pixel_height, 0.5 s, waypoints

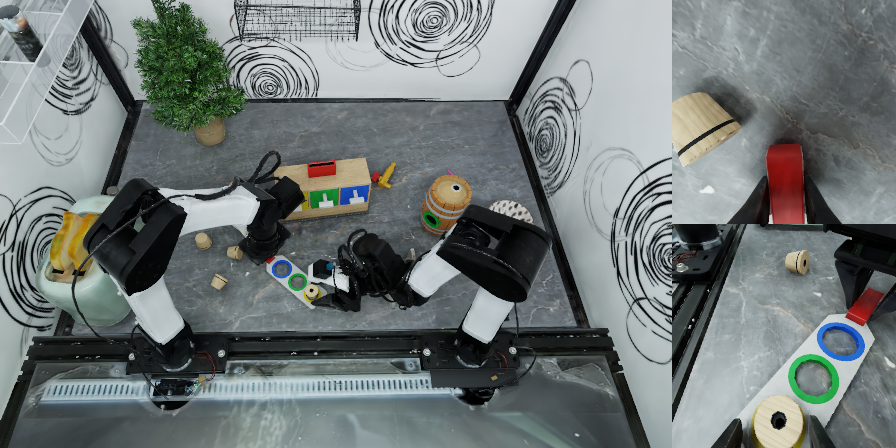R -30 858 329, -85 53 -1, 0 3 100, 46. L -160 867 433, -10 99 8, 66 1 75, 23. Camera 881, 1 86 51, 100 -1 0

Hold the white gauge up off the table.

R324282078502500504501 L262250029499500499477
